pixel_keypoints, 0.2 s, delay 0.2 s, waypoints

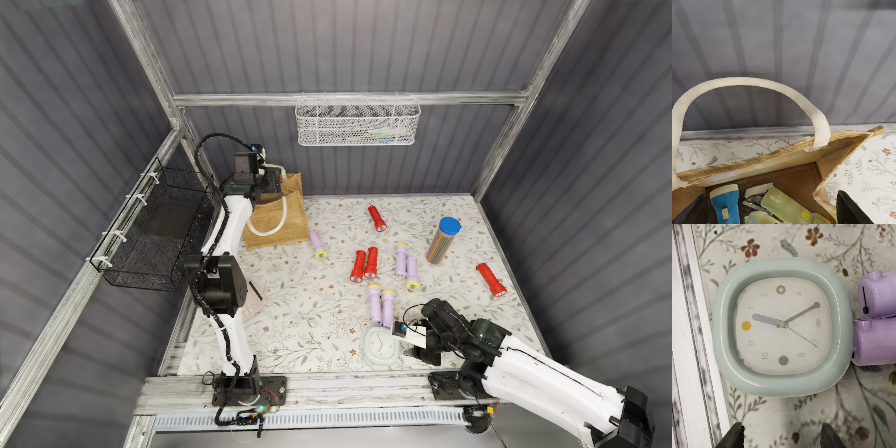R 206 347 783, -50 45 74, 22 -76 61, 38. L -236 -156 934, 4 -32 95, 100 0 -4, 70. Camera 903, -1 -62 -78

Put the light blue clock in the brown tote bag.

R605672500571694503572667497 L418444497443434499414434497
